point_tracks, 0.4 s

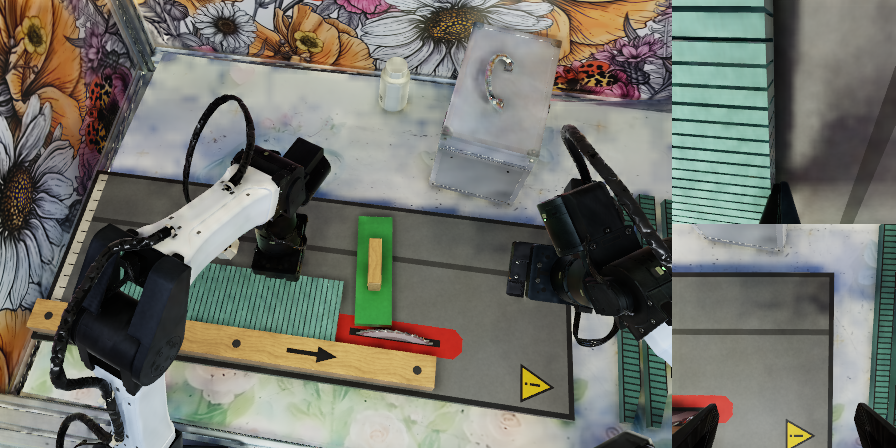R 283 65 743, 7 4 100, 99 13 -8, 92. L -79 72 895, 2 54 84, 14 -84 53, 0. Camera 896, -2 -45 -89
0: (585.9, 279.1, 0.623)
1: (509.2, 268.0, 0.747)
2: (596.1, 279.3, 0.739)
10: (277.7, 229.3, 0.794)
11: (287.2, 264.0, 0.900)
12: (284.8, 275.2, 0.890)

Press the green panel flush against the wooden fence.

0: (585.9, 279.3, 0.623)
1: (508.8, 268.1, 0.747)
2: (596.6, 279.5, 0.739)
10: (279.6, 225.4, 0.797)
11: (289.8, 257.1, 0.906)
12: (287.4, 268.3, 0.896)
